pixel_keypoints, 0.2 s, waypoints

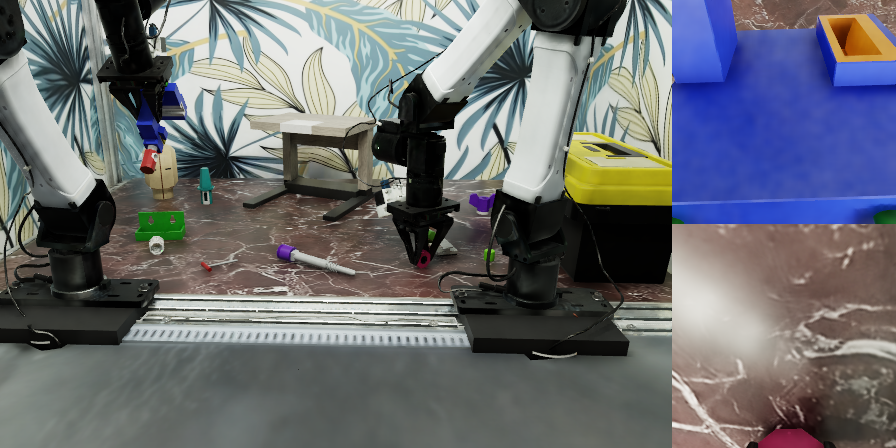R 139 50 881, 0 95 32, 85 -17 50, 27. L -310 -181 896, 1 72 69, 100 1 -4, 26. Camera 354, 0 -95 -32

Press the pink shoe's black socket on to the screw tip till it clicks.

R587410489577522489586520474 L295235500320338500309337499
